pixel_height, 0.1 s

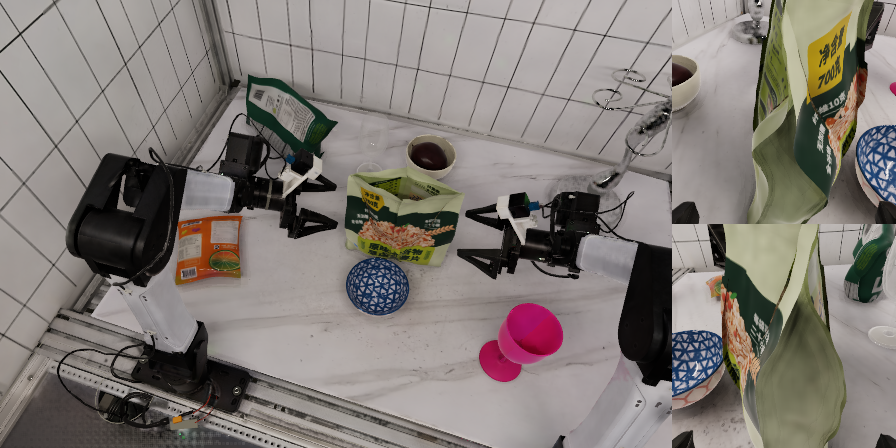R 253 697 438, -93 19 32, 34 6 94, 90. L -8 682 493, 97 26 -1, 1 -6 -100, 90. Camera 808, 1 84 55, 100 -1 0

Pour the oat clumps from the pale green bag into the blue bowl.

R473225131511499507501 L328203130503503491501
